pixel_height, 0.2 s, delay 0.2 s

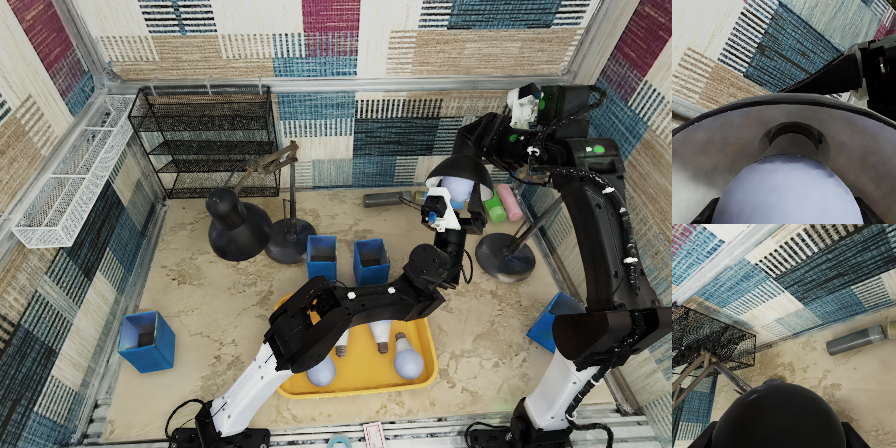R 272 467 622, -46 46 76, 75 65 6, 59. L 240 519 544, 21 -48 85, 81 -41 -43, 64. Camera 886, 0 76 65, 100 0 0

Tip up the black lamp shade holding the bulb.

R473140419499500501481 L458187366506491515489
